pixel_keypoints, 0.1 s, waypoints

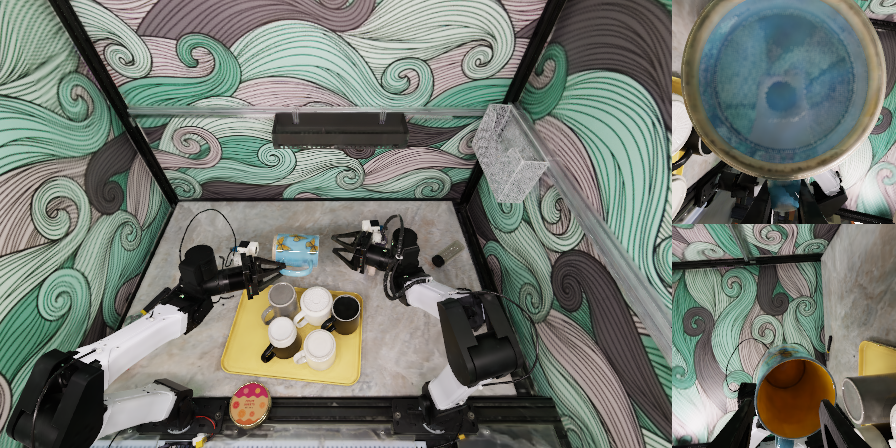R 2 55 823, -93 -25 27, 2 70 71, 48. L -135 111 764, 94 -16 31, 7 -78 -62, 18. Camera 898, 0 -65 -76

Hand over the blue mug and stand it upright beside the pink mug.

R545551490500520481501543486 L393575474444550471445558459
